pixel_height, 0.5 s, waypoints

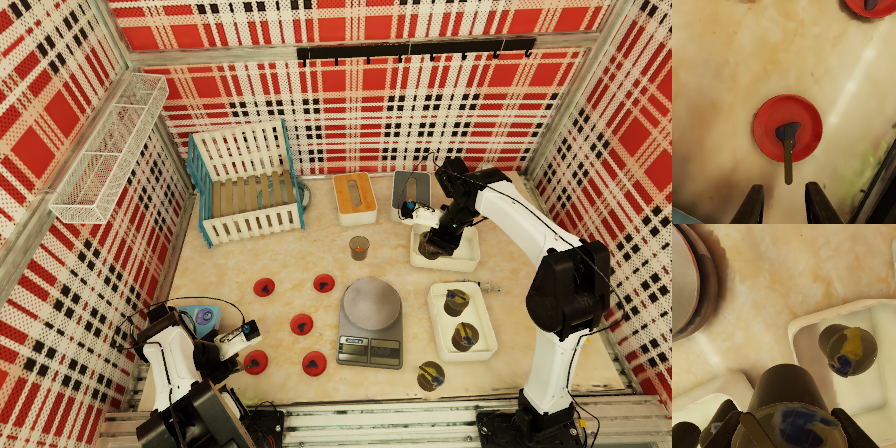R 225 740 516, -19 97 11, 41 -2 91, 53. L -251 827 259, 36 92 19, 48 -1 -88, 25. Camera 885, -2 79 62, 100 3 0

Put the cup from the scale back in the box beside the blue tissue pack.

R467228123498476502494 L236362057500500500501
